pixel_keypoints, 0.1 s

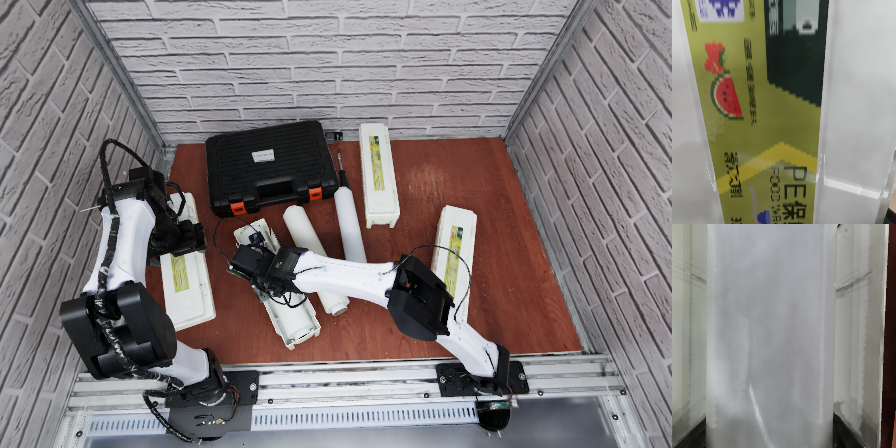R -154 137 876, -22 15 96, 86 -43 27, 65. L -355 71 810, -4 47 88, 94 -28 20, 88. Camera 878, 1 -51 -86

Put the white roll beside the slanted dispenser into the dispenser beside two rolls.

R442582502430589508448575496 L327511500362540495332552505
